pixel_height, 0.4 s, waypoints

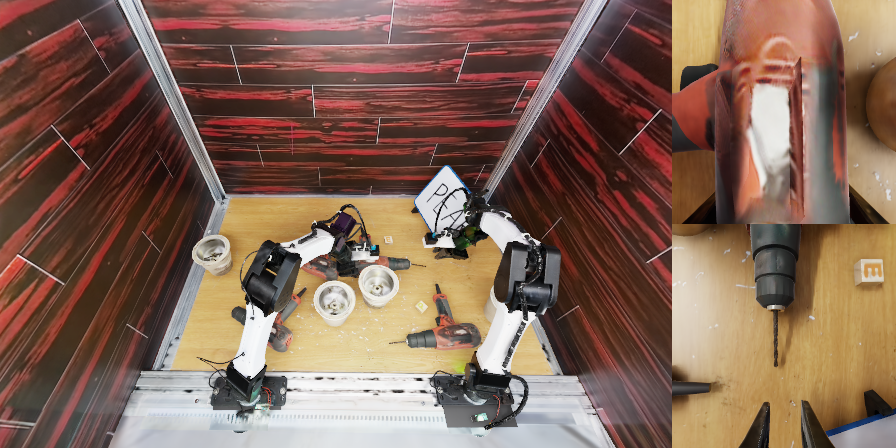R 336 807 525, -46 88 9, -4 -13 99, 22. L 61 863 512, 44 89 9, 2 9 -100, 68. Camera 897, -1 78 63, 100 1 0

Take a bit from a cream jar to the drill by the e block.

R435257083486501505499 L354275024488501504459
